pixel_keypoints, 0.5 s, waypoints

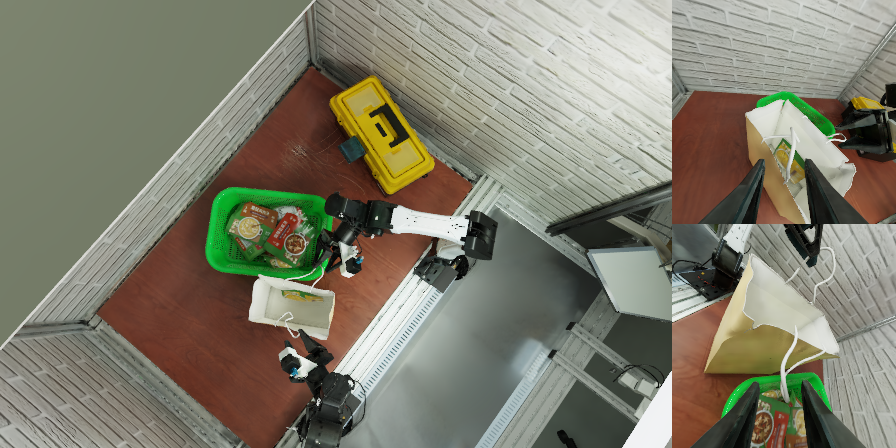R -36 113 1191, -57 79 22, -72 -35 -60, 41. L -99 285 1085, -52 -70 49, 76 -64 -11, 40. Camera 1443, 0 -17 -98

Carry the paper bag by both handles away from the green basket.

R511509498490563494479556504 L484735498466664497454678495
